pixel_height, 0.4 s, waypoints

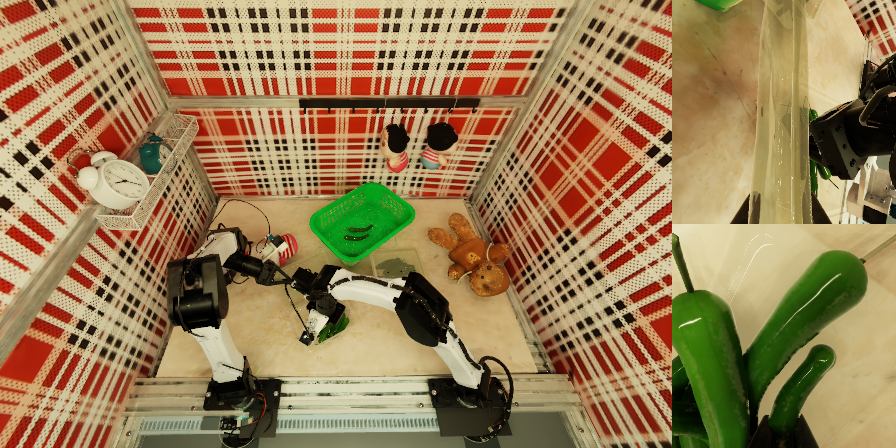R -28 865 322, -2 100 -3, -86 0 51, 13. L -151 762 409, 85 52 -8, 36 -68 -63, 26. Camera 880, 0 77 64, 100 -1 0

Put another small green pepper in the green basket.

R327315058501500499498 L286279119500500500499
